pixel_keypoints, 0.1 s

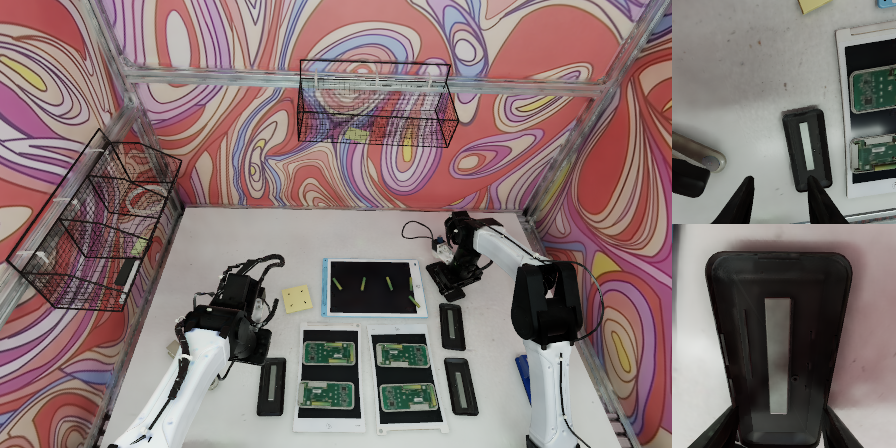R 321 176 1028, -2 66 75, 93 -26 26, 58. L -179 269 789, 2 46 89, 99 13 -9, 36. Camera 894, 3 -66 -75

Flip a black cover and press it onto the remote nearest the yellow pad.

R630548473610588484621581474 L398670469451677457413656498
